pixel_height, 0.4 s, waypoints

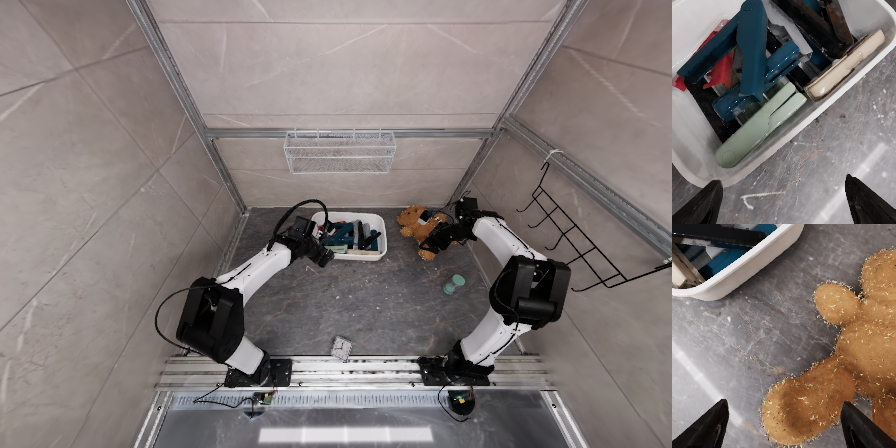R 371 660 467, -36 87 33, 69 1 72, 79. L -49 661 422, 42 80 43, 73 -1 -69, 85. Camera 801, 0 76 64, 100 0 0

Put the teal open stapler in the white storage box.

R427241141500500500501 L323250140500500500501
